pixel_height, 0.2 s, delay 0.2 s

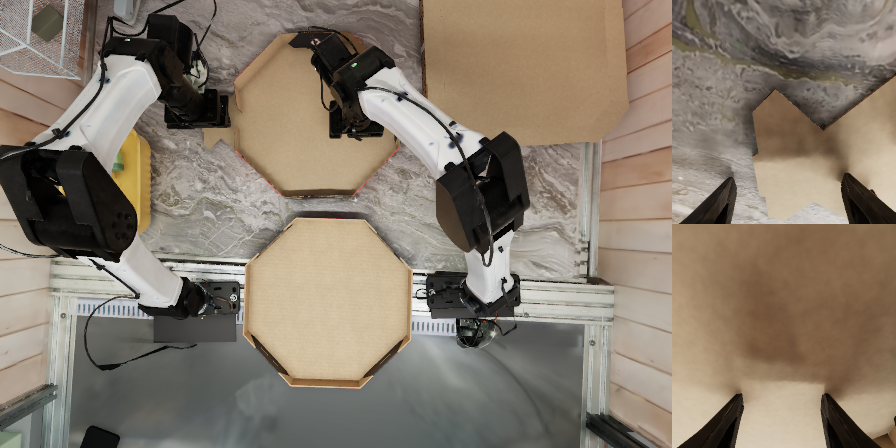R 38 724 217, 0 100 -2, 100 0 3, 59. L -279 722 234, 2 100 -5, 100 -2 2, 75. Camera 739, 0 100 2, 100 0 0

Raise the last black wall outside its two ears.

R353132003501501500501 L212121016505500498501
